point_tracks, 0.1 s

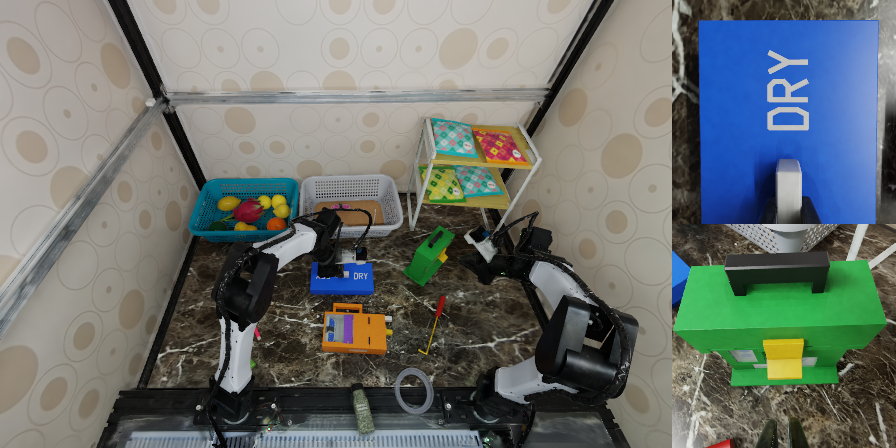R 370 107 867, -57 -2 82, 70 -55 46, 8. L 13 153 935, 41 58 70, -1 77 -63, 12. Camera 875, 0 -64 -77
0: (506.2, 266.6, 0.768)
1: (461.0, 263.6, 0.861)
2: (465.8, 257.8, 0.874)
10: (323.3, 253.3, 0.851)
11: (340.1, 277.4, 0.925)
12: (340.2, 268.5, 0.945)

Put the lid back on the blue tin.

0: (506.3, 266.5, 0.768)
1: (461.1, 263.6, 0.861)
2: (465.8, 257.9, 0.874)
10: (323.3, 253.7, 0.850)
11: (340.1, 281.0, 0.918)
12: (340.1, 265.7, 0.952)
